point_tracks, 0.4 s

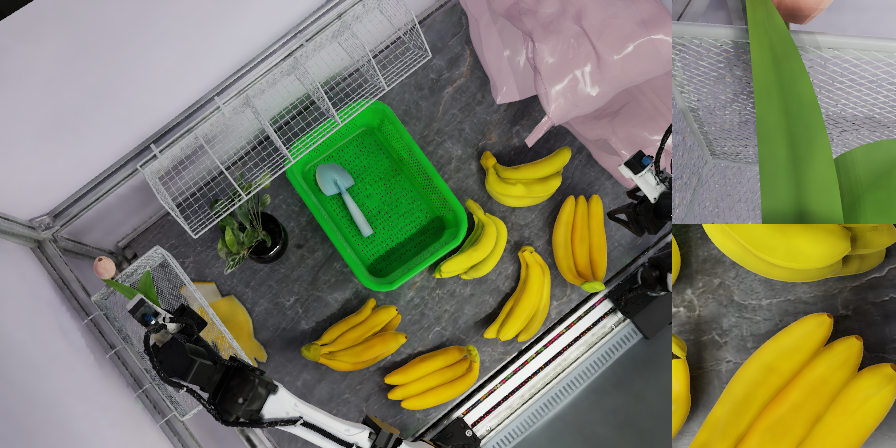R 560 -37 1410, -50 -4 86, 71 -59 39, 67. L -318 146 1233, -69 -49 52, 67 -72 20, 4. Camera 1587, 0 -14 -99
0: (679.8, 206.4, 1.307)
1: (610.9, 218.3, 1.394)
2: (635.7, 192.4, 1.427)
10: (190.4, 351.0, 1.170)
11: (153.9, 304.5, 1.235)
12: (143.9, 314.9, 1.230)

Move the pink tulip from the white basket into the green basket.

0: (679.8, 206.3, 1.307)
1: (610.8, 218.4, 1.393)
2: (635.8, 192.1, 1.427)
10: (192.6, 355.3, 1.152)
11: (151.1, 305.5, 1.205)
12: (142.4, 314.5, 1.201)
